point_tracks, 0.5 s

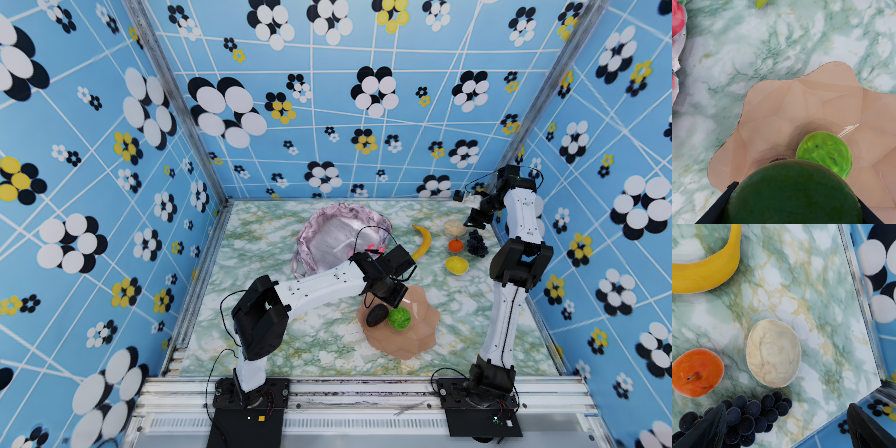R 490 -34 1010, -19 27 94, 38 -87 33, 82. L 155 198 810, 34 37 86, 78 40 -48, 65. Camera 888, -1 -64 -77
0: (493.6, 203.5, 0.896)
1: (466.5, 226.8, 0.993)
2: (472.6, 203.1, 1.026)
10: (380.2, 283.8, 0.706)
11: (401.5, 299.0, 0.789)
12: (376.4, 284.1, 0.830)

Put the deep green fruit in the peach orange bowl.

0: (493.6, 203.4, 0.896)
1: (466.5, 226.8, 0.993)
2: (472.6, 202.9, 1.026)
10: (386.9, 312.9, 0.665)
11: (400.6, 324.8, 0.756)
12: (386.8, 316.5, 0.777)
